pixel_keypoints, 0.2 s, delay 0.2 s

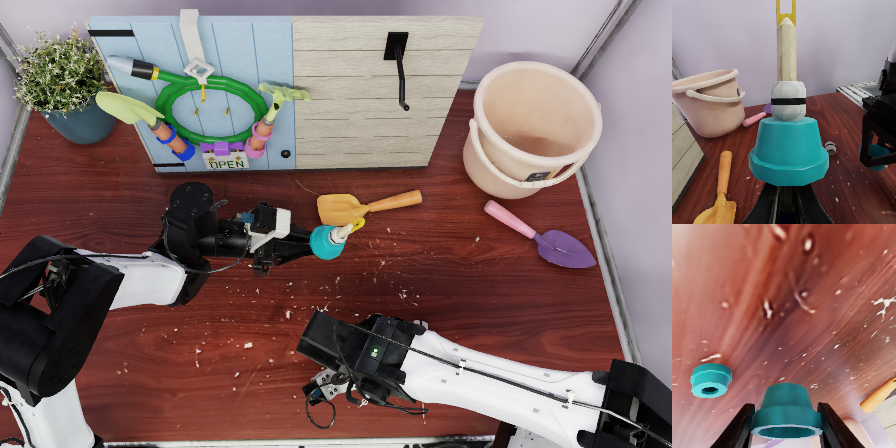R 66 192 794, 11 9 99, -50 -85 13, 43. L -30 30 768, 99 7 7, -4 95 -31, 11. Camera 861, 5 -44 -90

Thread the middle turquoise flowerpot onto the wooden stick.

R570707492559665500560646485 L400522500479540502480520498
